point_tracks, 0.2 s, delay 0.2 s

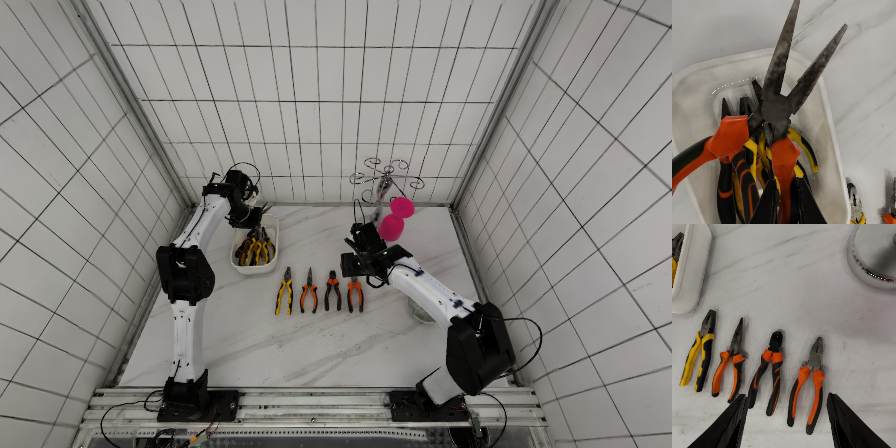R 51 125 867, -29 17 94, 95 -4 30, 61. L -283 5 1000, 17 38 91, 98 3 -19, 13. Camera 899, 0 -65 -76
0: (368.2, 263.2, 0.754)
1: (340.1, 265.8, 0.855)
2: (364.7, 263.6, 0.879)
10: (239.8, 211.3, 0.890)
11: (260.4, 225.6, 0.997)
12: (251.7, 225.3, 1.003)

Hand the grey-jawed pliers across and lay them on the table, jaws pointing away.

0: (377.4, 259.0, 0.723)
1: (339.6, 257.4, 0.805)
2: (360.6, 251.3, 0.845)
10: (233.5, 214.0, 0.819)
11: (263.7, 223.5, 0.919)
12: (259.1, 222.9, 0.928)
